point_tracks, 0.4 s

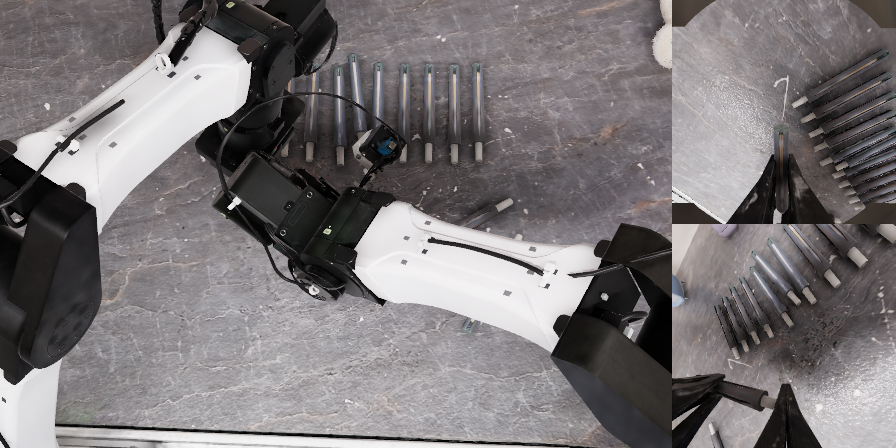R -24 -23 831, -7 -26 96, 75 62 22, 0. L -93 -73 831, -11 27 96, 55 -78 29, 13. Camera 838, 0 -33 -94
0: (319.5, 233.2, 0.716)
1: (307.1, 197.1, 0.829)
2: (321.1, 208.6, 0.833)
10: (251.0, 110.7, 0.717)
11: (259.7, 145.1, 0.836)
12: (242.0, 168.1, 0.827)

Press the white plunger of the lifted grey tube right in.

0: (332.5, 241.0, 0.710)
1: (316.2, 203.3, 0.823)
2: (330.1, 214.9, 0.828)
10: (251.6, 111.5, 0.715)
11: (257.7, 151.0, 0.833)
12: (246.9, 164.9, 0.827)
